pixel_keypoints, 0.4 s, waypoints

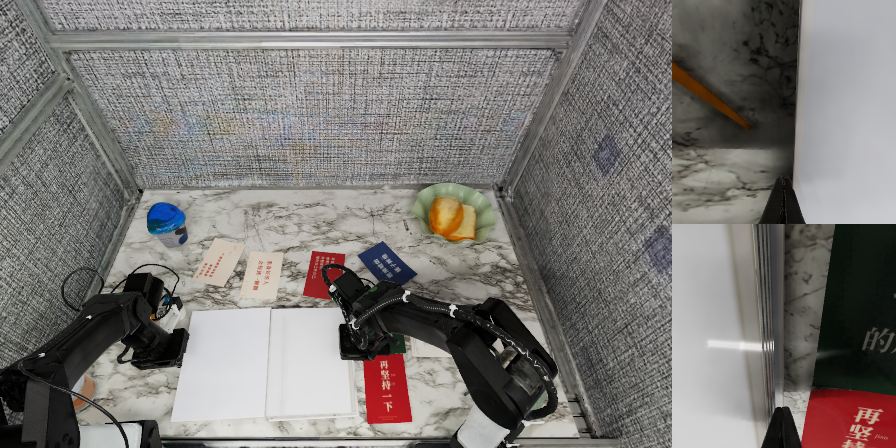R 45 292 870, -15 65 75, 99 6 14, 0. L -341 300 852, 18 63 76, 98 -16 -10, 0. Camera 888, 0 -64 -77

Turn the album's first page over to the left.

R532660496516695497525695497
